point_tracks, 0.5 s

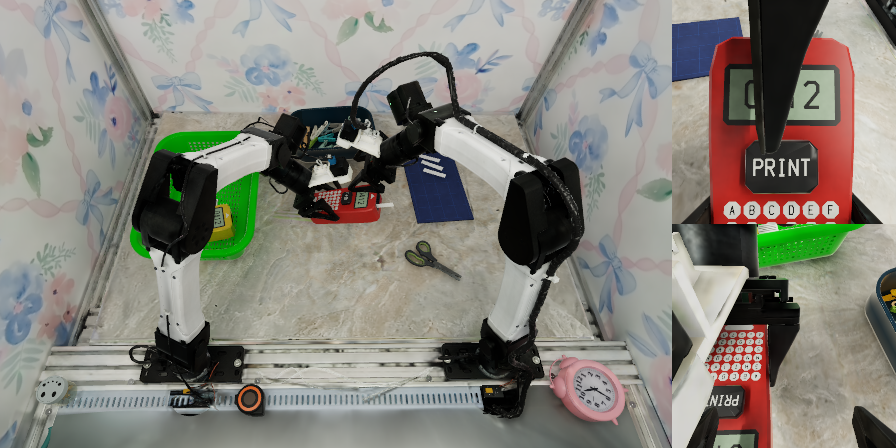R 47 -115 857, -68 30 68, 16 -83 53, 84. L 0 -47 883, 75 47 47, -15 81 -57, 71. Camera 842, 1 -53 -84
0: (399.5, 149.1, 0.776)
1: (353.8, 190.4, 0.829)
2: (360.1, 154.9, 0.884)
10: (293.8, 176.0, 0.827)
11: (332.7, 219.6, 0.857)
12: (338.8, 188.6, 0.909)

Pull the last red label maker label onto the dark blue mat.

0: (454.6, 180.6, 0.727)
1: (397.1, 209.0, 0.779)
2: (399.1, 184.8, 0.811)
10: (294.1, 173.5, 0.824)
11: (334.2, 214.8, 0.856)
12: (339.9, 187.1, 0.900)
